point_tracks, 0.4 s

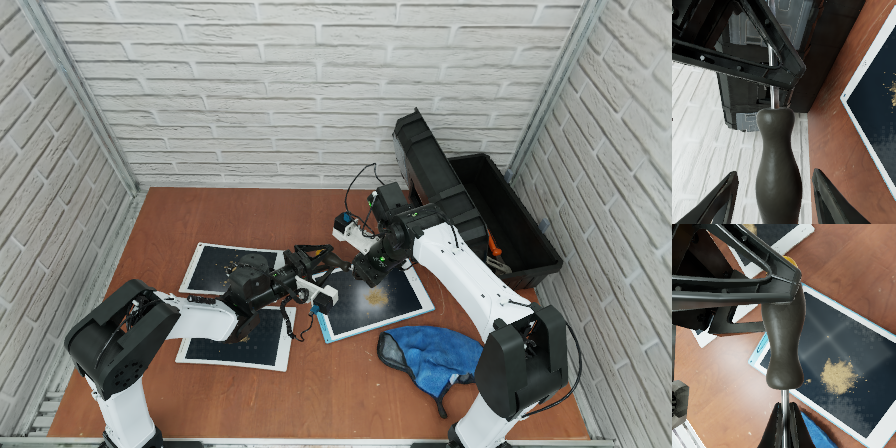R 48 104 823, -43 44 79, 62 -49 61, 5. L -18 76 858, 83 -39 40, 4 76 65, 55. Camera 885, 1 -63 -77
0: (389.0, 251.6, 0.729)
1: (355.0, 276.9, 0.816)
2: (362.0, 270.0, 0.831)
10: (279.5, 283.5, 0.810)
11: (328.9, 270.3, 0.882)
12: (326.9, 246.5, 0.834)

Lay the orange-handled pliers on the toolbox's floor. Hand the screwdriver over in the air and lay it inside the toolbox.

0: (389.0, 251.6, 0.729)
1: (355.8, 276.2, 0.817)
2: (361.3, 270.8, 0.829)
10: (257.1, 295.5, 0.785)
11: (309.6, 287.4, 0.872)
12: (305.4, 250.7, 0.805)
